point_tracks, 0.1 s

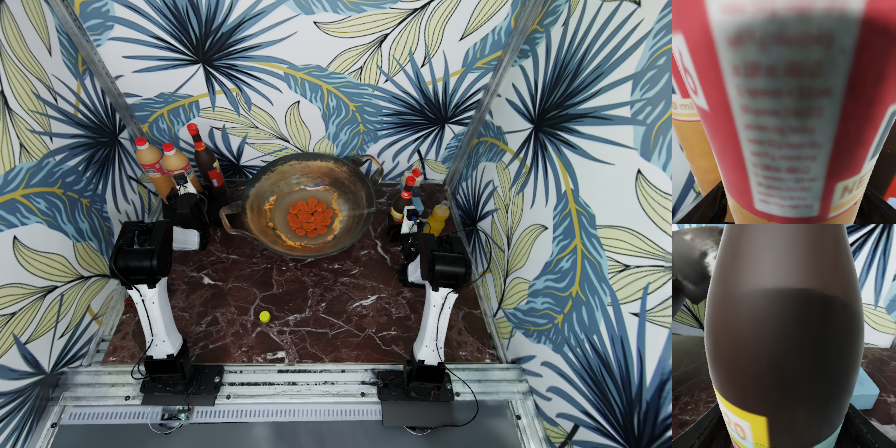R 222 -29 1036, -12 -79 60, 99 -7 10, 66. L -494 -126 997, -45 -71 54, 89 -34 29, 86. Camera 902, 4 -59 -81
0: (409.0, 244.4, 0.964)
1: (387.8, 216.5, 1.032)
2: (411.9, 214.8, 1.040)
10: (195.3, 210.8, 0.932)
11: (204.6, 181.4, 1.013)
12: (171.6, 191.1, 0.982)

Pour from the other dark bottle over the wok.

0: (408.9, 244.4, 0.964)
1: (393.5, 216.1, 1.034)
2: (406.3, 215.2, 1.038)
10: (195.3, 210.9, 0.932)
11: (204.6, 181.5, 1.013)
12: (171.6, 191.1, 0.982)
